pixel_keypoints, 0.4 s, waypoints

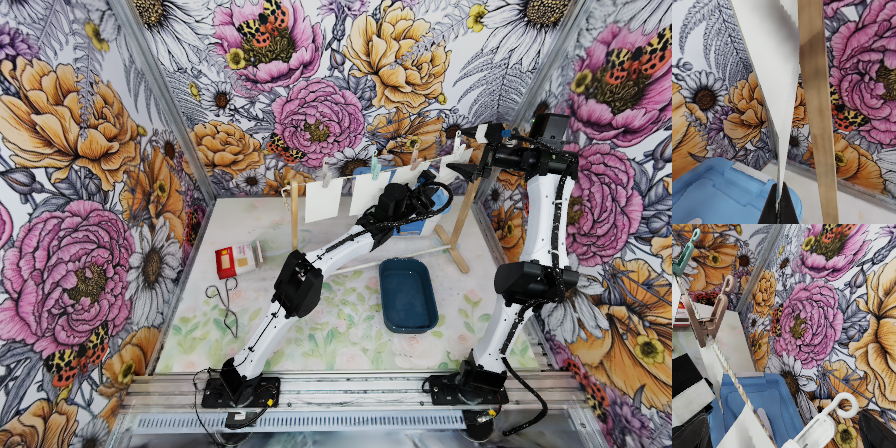R 305 -188 715, -87 -27 42, 34 -93 11, 91. L 290 -99 832, 82 -46 33, 57 70 -43, 1. Camera 882, 0 -65 -76

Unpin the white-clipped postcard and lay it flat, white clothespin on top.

R674401501617408504625370498 L568476499600452502597448498
